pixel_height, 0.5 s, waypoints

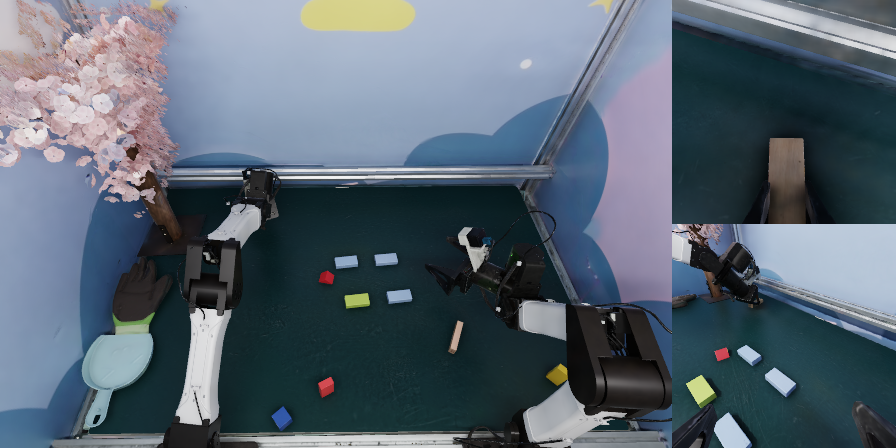R 249 727 503, -74 19 64, 66 2 75, 95. L -234 858 753, -25 73 64, 94 1 35, 24. Camera 876, 0 77 63, 100 0 0

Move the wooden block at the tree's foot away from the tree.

R442254149500500500501 L257211015500499501518
